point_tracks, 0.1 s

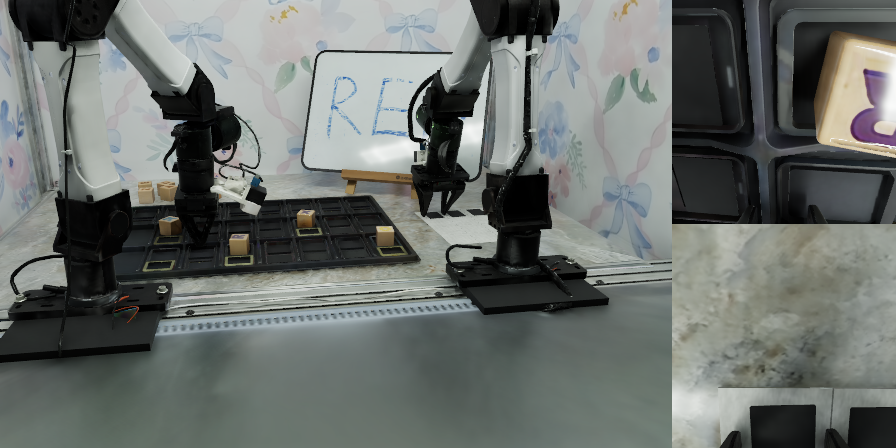R 202 -31 1185, -4 85 53, 97 -9 22, 43. L -236 20 1003, -3 92 39, 15 39 -91, 27. Camera 373, 0 -95 -32
0: (442.5, 155.8, 1.122)
1: (419.9, 210.3, 1.178)
2: (448.5, 207.8, 1.192)
10: (195.6, 169.7, 0.956)
11: (199.5, 241.3, 0.982)
12: (201.3, 230.3, 1.024)

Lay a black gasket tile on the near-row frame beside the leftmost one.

0: (442.1, 156.7, 1.125)
1: (418.9, 210.6, 1.182)
2: (448.0, 208.0, 1.197)
